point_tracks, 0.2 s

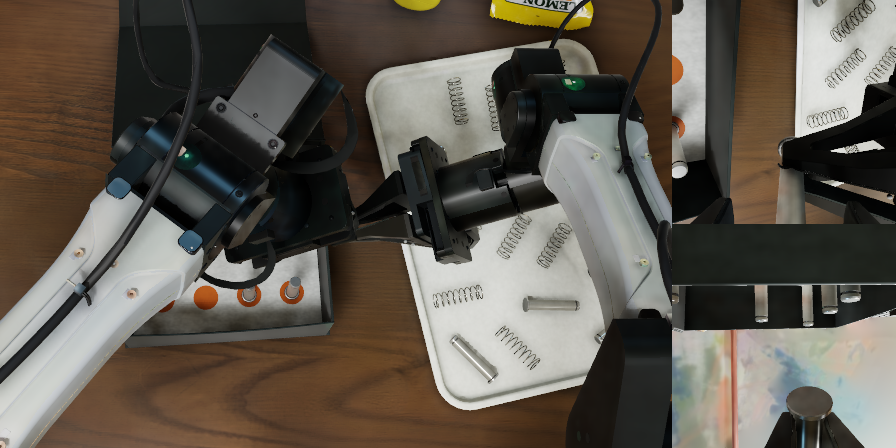R 15 4 760, -90 27 34, 20 95 -24, 10. L -8 -1 727, 39 15 91, 90 -27 -34, 41. Camera 872, 11 -24 -96
0: (484.7, 189.7, 0.719)
1: (349.6, 212.3, 0.764)
2: (356.4, 244.9, 0.757)
10: (258.6, 198.3, 0.618)
11: (359.1, 213.1, 0.717)
12: (293.7, 232.9, 0.737)

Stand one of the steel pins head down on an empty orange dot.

0: (484.7, 189.9, 0.719)
1: (350.7, 217.8, 0.763)
2: (355.3, 239.7, 0.758)
10: (258.5, 198.2, 0.618)
11: (336.4, 219.7, 0.724)
12: (315.0, 226.2, 0.731)
